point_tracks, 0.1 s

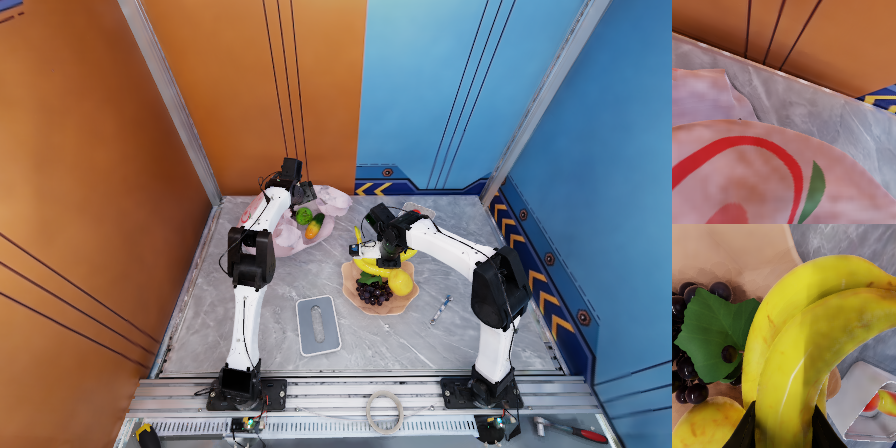R 151 114 906, -4 42 91, 3 -91 42, 33. L -128 -96 1043, 9 2 100, 93 -35 -8, 80. Camera 876, 0 -65 -76
0: (391.3, 246.5, 0.797)
1: (383.6, 267.7, 0.895)
2: (382.9, 251.7, 0.917)
10: (293.4, 193.9, 0.924)
11: (313.9, 193.0, 1.039)
12: (288.8, 202.8, 1.047)

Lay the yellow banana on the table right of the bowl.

0: (394.1, 234.4, 0.751)
1: (384.8, 256.6, 0.851)
2: (384.2, 241.6, 0.870)
10: (293.4, 193.8, 0.924)
11: (313.9, 193.0, 1.039)
12: (288.7, 202.8, 1.047)
